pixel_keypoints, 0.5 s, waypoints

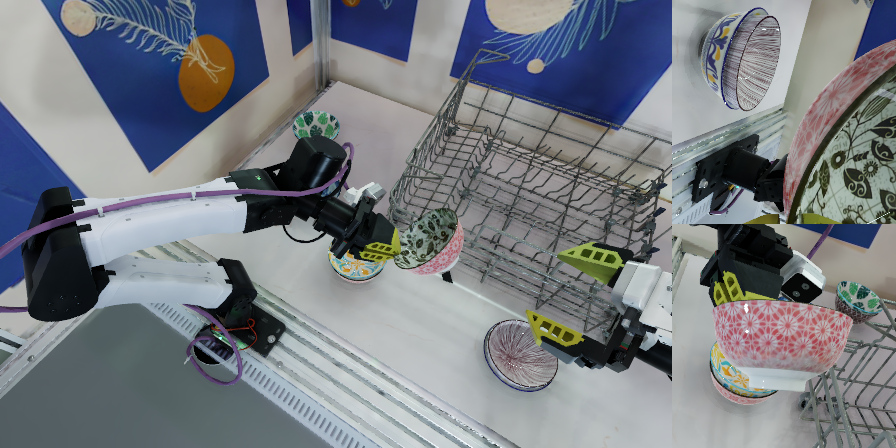R 253 75 428, -73 -40 56, 56 -81 16, 76. L 93 43 587, 87 48 11, 41 -57 -71, 4. Camera 707, -1 -58 -82

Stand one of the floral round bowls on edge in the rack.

R839683500695644501731546499 L492477470565523456559532453
